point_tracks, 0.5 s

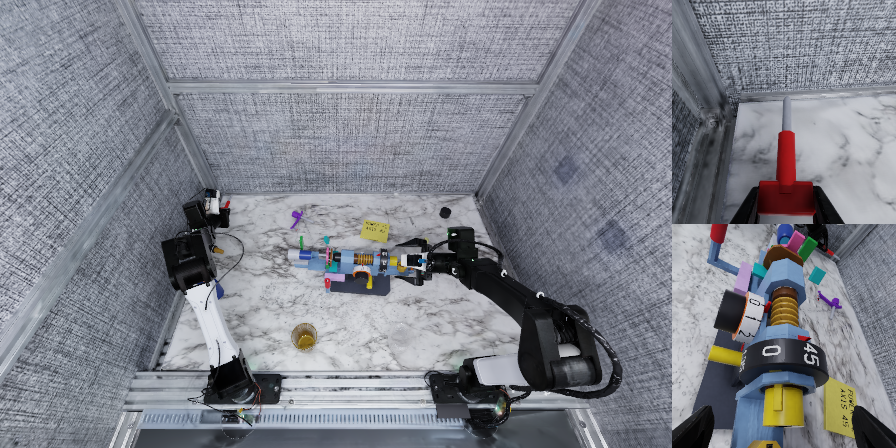R 191 111 838, -85 3 53, 6 -99 15, 87. L -447 -54 1111, 7 -43 90, 100 5 -5, 33. Camera 878, 0 -63 -78
0: (441.6, 263.0, 0.774)
1: (399.2, 279.2, 0.830)
2: (400.3, 243.1, 0.846)
10: (209.6, 223.6, 1.004)
11: (230.4, 210.9, 1.110)
12: (217.3, 210.2, 1.113)

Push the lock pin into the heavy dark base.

0: (441.7, 263.0, 0.774)
1: (399.2, 279.2, 0.830)
2: (400.3, 243.1, 0.846)
10: (209.5, 223.5, 1.002)
11: (228.4, 210.4, 1.109)
12: (218.9, 209.9, 1.111)
